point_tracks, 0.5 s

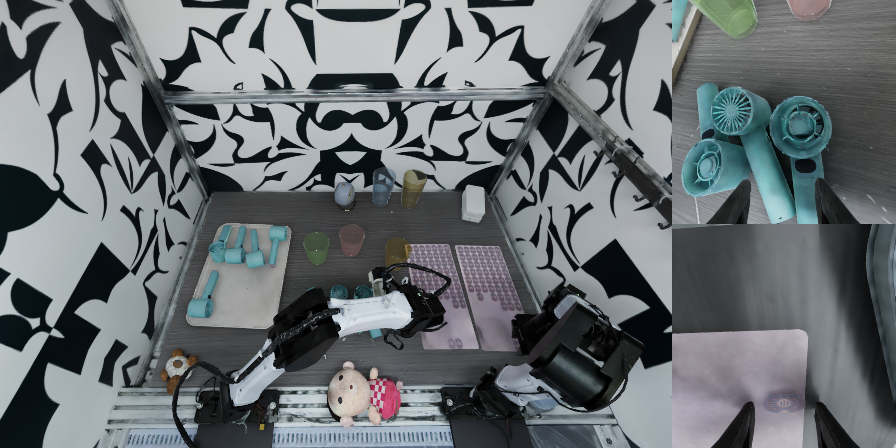R 510 336 845, -1 63 78, -3 78 -63, 40. L 88 229 846, -36 4 93, 93 0 36, 45. Camera 887, 0 -62 -78
0: (542.4, 329.1, 0.752)
1: (515.4, 333.7, 0.864)
2: (523.0, 355.9, 0.826)
10: (390.1, 316.5, 0.734)
11: (377.8, 305.1, 0.857)
12: (357.0, 307.3, 0.834)

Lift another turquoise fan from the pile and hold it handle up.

0: (542.4, 329.1, 0.752)
1: (515.4, 333.6, 0.864)
2: (523.1, 356.0, 0.826)
10: (401.9, 329.4, 0.735)
11: (385.9, 311.3, 0.857)
12: (365.6, 314.6, 0.831)
